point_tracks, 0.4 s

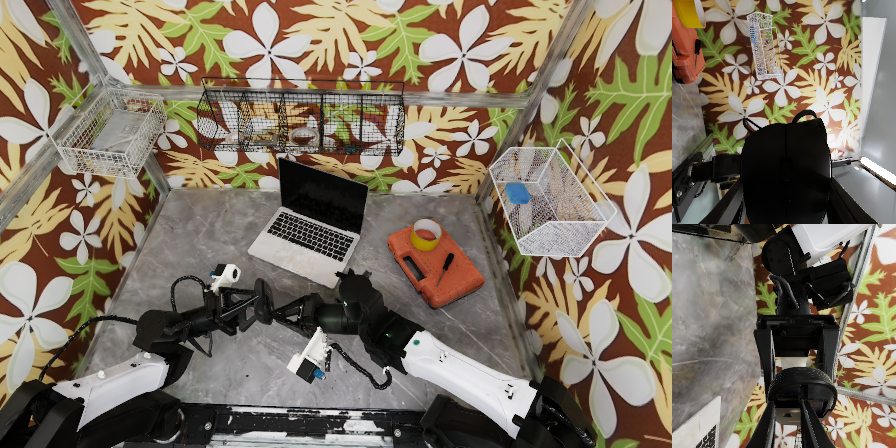R -111 185 657, -97 4 25, -22 -57 -79, 19. L -158 158 674, 95 -32 -3, -21 -57 -80, 56. Camera 888, 0 -61 -79
0: (338.5, 318.6, 0.627)
1: (283.5, 319.9, 0.672)
2: (276.6, 313.1, 0.641)
10: (204.2, 319.8, 0.677)
11: (251.2, 293.9, 0.644)
12: (266.2, 308.0, 0.705)

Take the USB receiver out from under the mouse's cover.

0: (337.2, 318.9, 0.628)
1: (282.3, 320.2, 0.672)
2: (275.5, 313.5, 0.643)
10: (204.2, 319.7, 0.677)
11: (252.3, 294.9, 0.648)
12: (265.3, 307.1, 0.700)
